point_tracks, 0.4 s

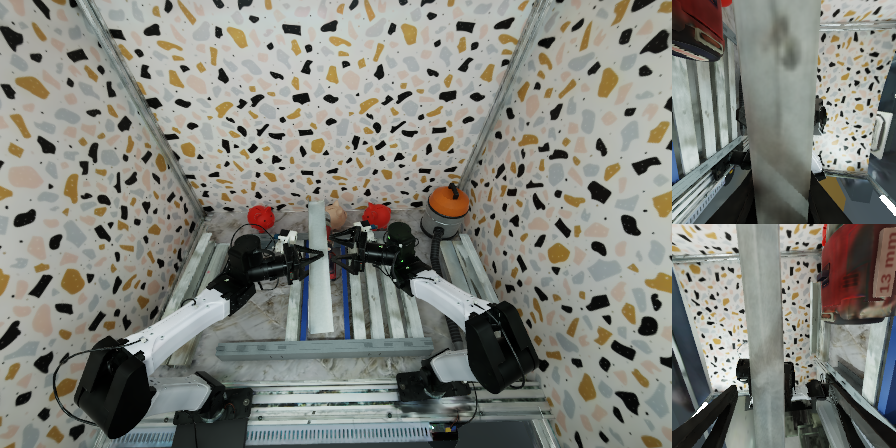R -3 69 751, -98 -10 19, 6 72 69, 94. L -47 93 711, 95 -14 28, 10 -71 -70, 33. Camera 891, -1 -67 -74
0: (377.7, 253.9, 0.728)
1: (333.6, 234.7, 0.712)
2: (336.2, 261.1, 0.790)
10: (272.7, 267.3, 0.677)
11: (318.9, 252.5, 0.693)
12: (317.8, 264.7, 0.730)

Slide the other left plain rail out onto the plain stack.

0: (377.4, 250.0, 0.719)
1: (333.8, 228.9, 0.697)
2: (334.6, 254.4, 0.781)
10: (274.6, 267.3, 0.682)
11: (320.1, 256.1, 0.706)
12: (319.8, 260.5, 0.720)
